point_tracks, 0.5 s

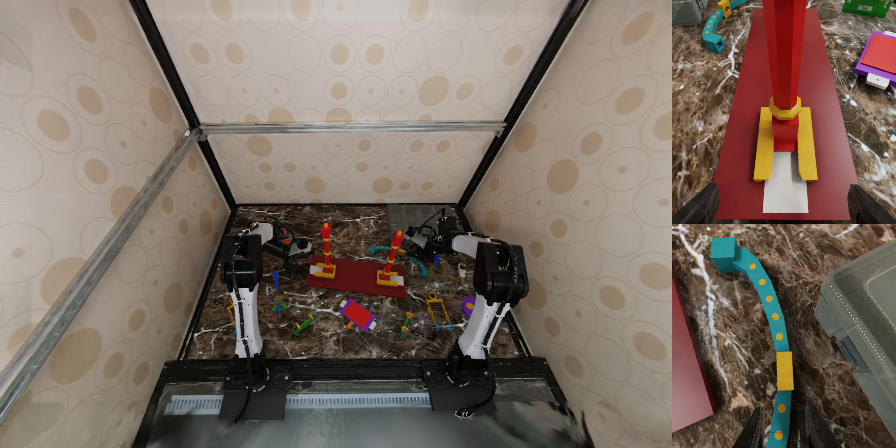R 312 114 1014, -53 23 82, 52 -68 52, 25. L -107 149 959, 85 42 32, -14 76 -63, 81. Camera 897, 0 -65 -76
0: (436.0, 247.1, 0.916)
1: (409.1, 255.4, 1.002)
2: (412.9, 247.5, 1.026)
10: (280.7, 250.0, 0.920)
11: (305.9, 273.3, 0.927)
12: (311.4, 251.2, 0.991)

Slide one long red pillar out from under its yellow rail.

0: (437.7, 246.1, 0.904)
1: (410.2, 254.1, 0.991)
2: (414.1, 245.9, 1.014)
10: (280.7, 250.0, 0.920)
11: (305.9, 273.4, 0.927)
12: (311.4, 251.1, 0.991)
